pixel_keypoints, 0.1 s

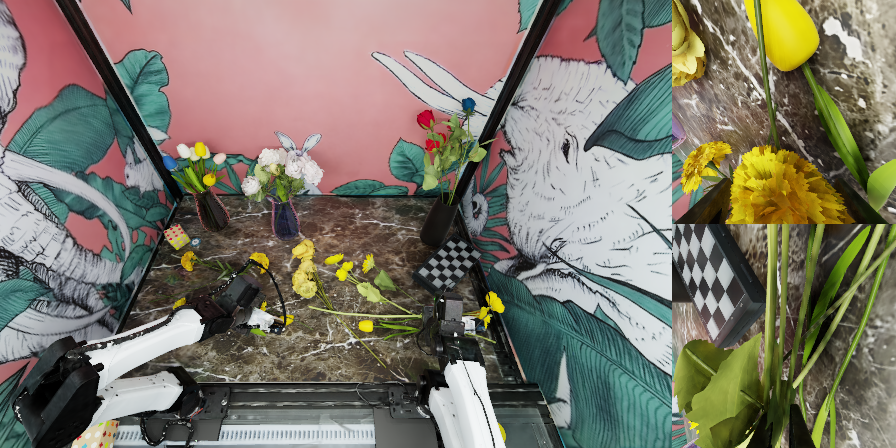R 270 264 823, 14 4 99, 2 100 -5, 11. L -240 248 850, 9 18 98, -39 91 -13, 72. Camera 882, 2 -63 -77

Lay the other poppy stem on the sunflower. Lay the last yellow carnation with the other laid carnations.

R604660504594636503595647503 L402634500410652498425604501
